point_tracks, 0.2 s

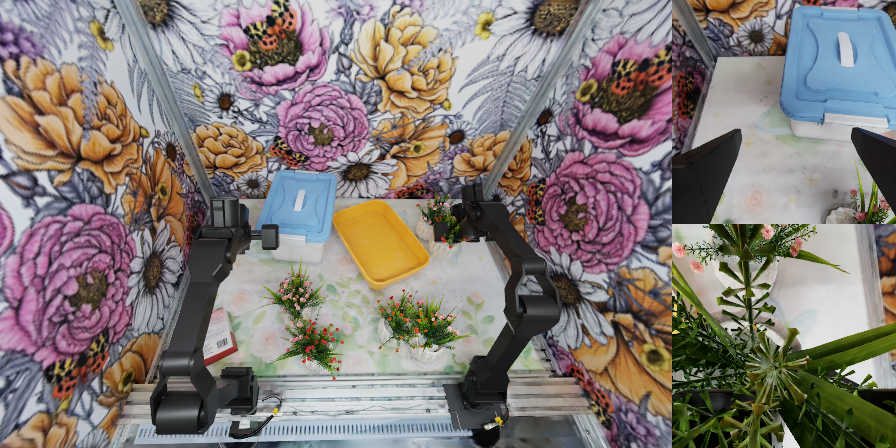R 408 47 939, 15 30 94, 99 -2 -15, 9. L -238 23 772, -3 -14 99, 100 0 3, 86. Camera 882, 2 -65 -76
0: (470.1, 227.8, 0.826)
1: (454.6, 238.2, 0.941)
2: (464.0, 238.1, 0.937)
10: (234.6, 241.5, 0.653)
11: (268.3, 232.5, 0.774)
12: (229.0, 232.6, 0.770)

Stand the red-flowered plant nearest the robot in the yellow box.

0: (462.2, 214.2, 0.810)
1: (447.4, 224.4, 0.927)
2: (453.7, 223.9, 0.925)
